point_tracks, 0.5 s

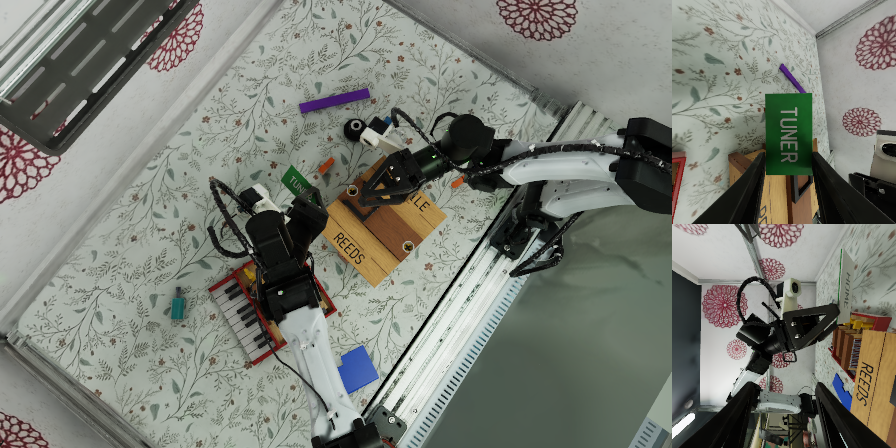R 54 -49 772, -88 46 -10, -1 19 98, 61. L -54 -42 846, 18 -67 72, 52 -56 -64, 47. Camera 985, 0 -19 -98
0: (428.0, 164.2, 0.784)
1: (369.7, 189.2, 0.732)
2: (365.9, 201.1, 0.812)
10: (291.6, 246.8, 0.760)
11: (316.3, 191.1, 0.825)
12: (299.1, 212.0, 0.868)

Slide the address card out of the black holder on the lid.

0: (428.1, 164.2, 0.784)
1: (369.8, 189.2, 0.732)
2: (365.9, 201.2, 0.813)
10: (295.3, 215.9, 0.808)
11: (305.8, 183.3, 0.911)
12: (284.1, 204.3, 0.925)
